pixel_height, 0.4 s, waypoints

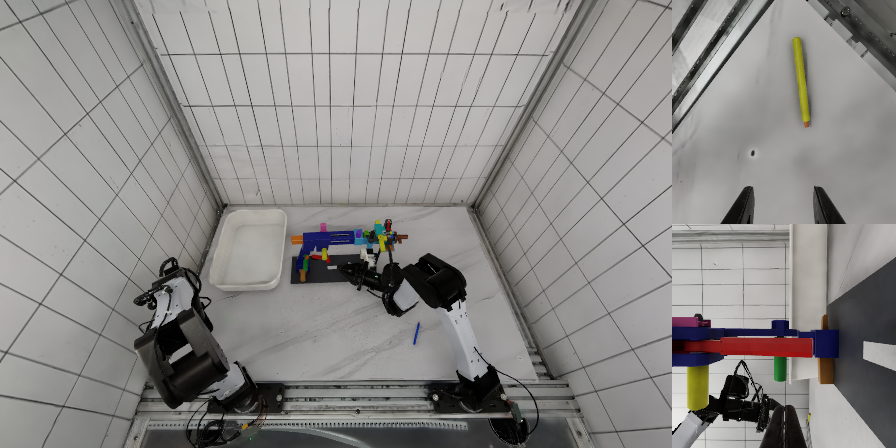R 17 820 496, -92 -2 38, -2 100 -1, 0. L -396 812 263, -13 97 -20, -67 6 74, 31. Camera 893, 0 76 65, 100 0 0

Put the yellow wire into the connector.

R341268073500500500501 L186344068489491522501
